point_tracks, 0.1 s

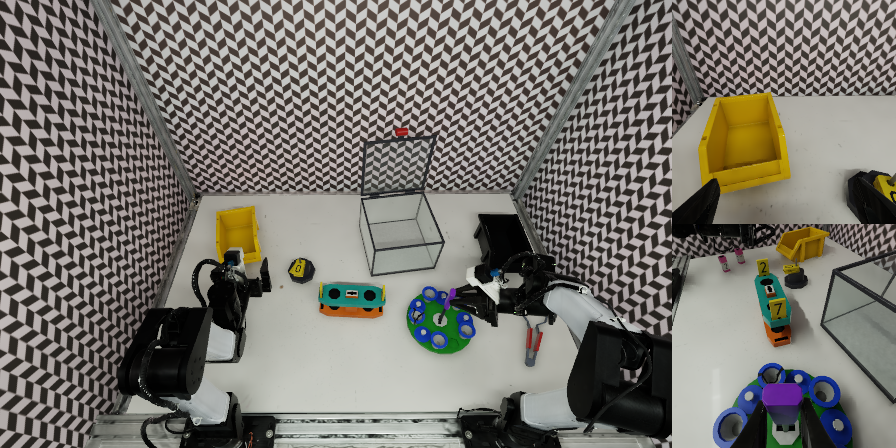R 284 175 806, -87 5 49, 31 -72 62, 21. L -234 102 898, 2 -66 75, 100 0 -2, 94. Camera 886, -1 -63 -77
0: (513.4, 301.1, 0.747)
1: (455.4, 305.6, 0.793)
2: (457.0, 290.6, 0.819)
10: (236.3, 300.6, 0.808)
11: (268.6, 262.7, 0.897)
12: (225.4, 262.6, 0.899)

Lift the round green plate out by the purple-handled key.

0: (513.0, 299.8, 0.746)
1: (455.3, 300.5, 0.798)
2: (456.3, 291.5, 0.813)
10: (236.3, 300.5, 0.808)
11: (268.6, 262.6, 0.897)
12: (225.4, 262.5, 0.899)
